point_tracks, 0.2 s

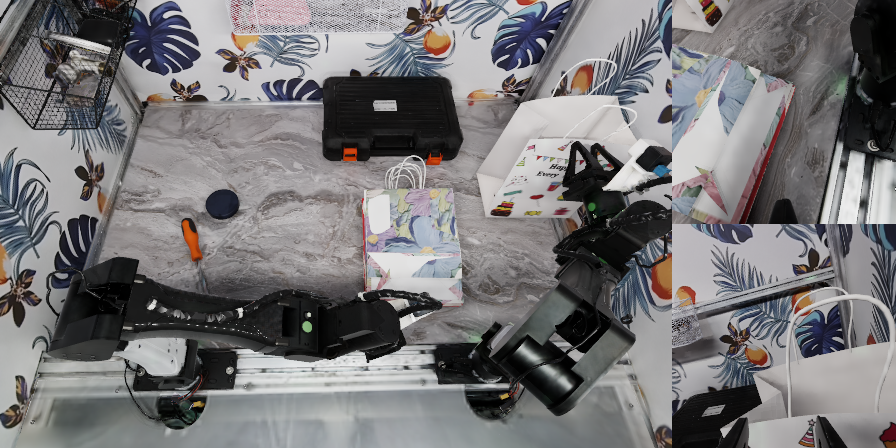R 449 -132 694, -6 -93 35, 96 4 26, 39. L 118 167 700, 69 0 73, 34 89 -32, 0. Camera 837, 0 -50 -87
0: (606.8, 212.2, 0.652)
1: (573.2, 148.9, 0.686)
2: (599.6, 151.8, 0.702)
10: (358.3, 329.5, 0.613)
11: (403.3, 321.4, 0.697)
12: (398.9, 310.8, 0.703)

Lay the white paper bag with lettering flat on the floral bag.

0: (606.7, 212.1, 0.652)
1: (573.1, 148.8, 0.686)
2: (599.6, 151.8, 0.702)
10: (358.5, 329.9, 0.613)
11: (403.2, 322.3, 0.698)
12: (398.9, 311.7, 0.704)
